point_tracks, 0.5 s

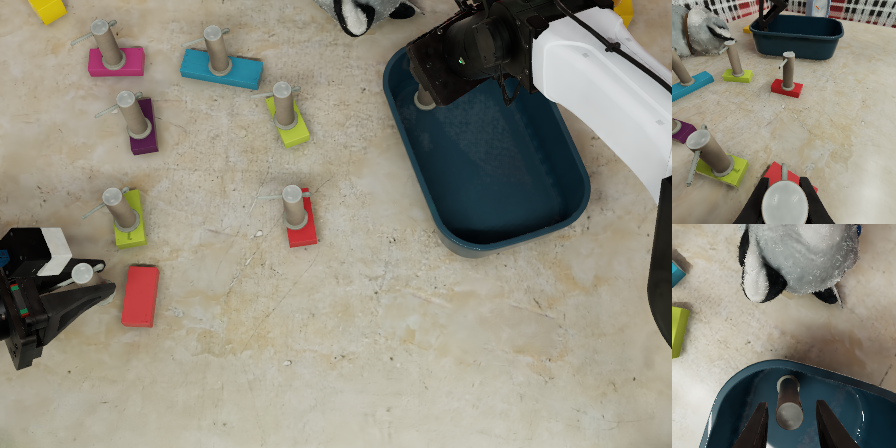R 102 -167 892, -27 -5 96, 82 -54 20, 32. L -224 53 803, 81 -24 53, 45 83 -32, 20. Camera 853, 0 -36 -93
0: (484.1, 45.4, 0.777)
1: (413.9, 75.5, 0.887)
2: (454.0, 50.2, 0.897)
10: (-38.0, 319.3, 0.740)
11: (103.8, 298.7, 0.797)
12: (88.2, 262.3, 0.810)

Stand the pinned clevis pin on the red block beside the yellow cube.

0: (481.2, 56.0, 0.793)
1: (412.4, 85.6, 0.903)
2: (452.3, 60.4, 0.914)
10: (4.7, 314.5, 0.763)
11: (135.2, 286.7, 0.825)
12: (127.3, 269.0, 0.831)
